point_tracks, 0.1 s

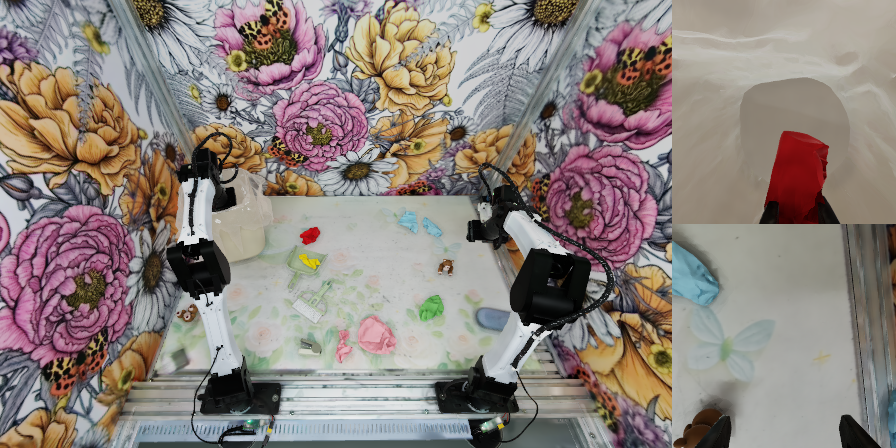R 474 44 938, 11 28 95, 99 5 -13, 63. L -365 -49 933, -11 31 94, 97 -17 17, 21. Camera 880, -1 -64 -77
0: (494.4, 227.6, 0.824)
1: (466.0, 236.6, 0.944)
2: (492.5, 238.0, 0.933)
10: (214.5, 194.3, 0.820)
11: (231.6, 208.2, 0.937)
12: (218.8, 210.3, 0.930)

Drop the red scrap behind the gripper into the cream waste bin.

0: (494.4, 227.6, 0.824)
1: (465.9, 236.6, 0.944)
2: (492.6, 238.0, 0.933)
10: (215.5, 199.0, 0.845)
11: (229.9, 215.7, 0.957)
12: (223.8, 216.7, 0.954)
